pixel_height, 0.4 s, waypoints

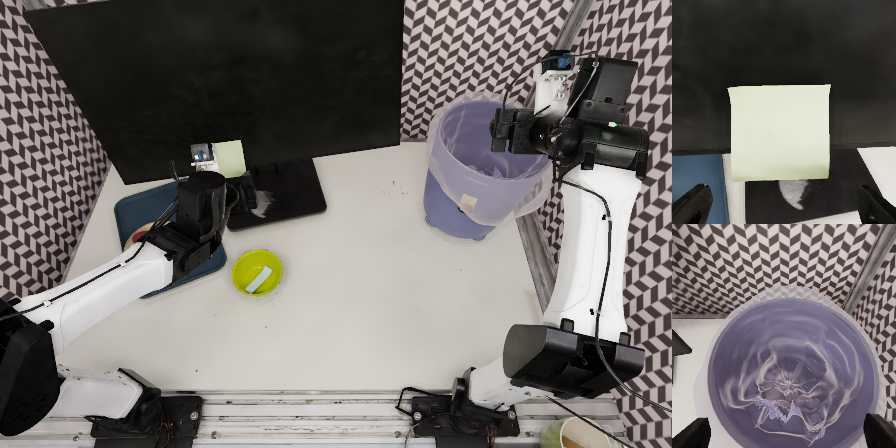R 323 477 515, 0 60 80, 100 -1 0, 92. L -218 632 522, -4 35 94, 99 -9 8, 91. Camera 861, 1 84 55, 100 -1 0

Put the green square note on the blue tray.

R522127384500500500499 L227169214496495503501
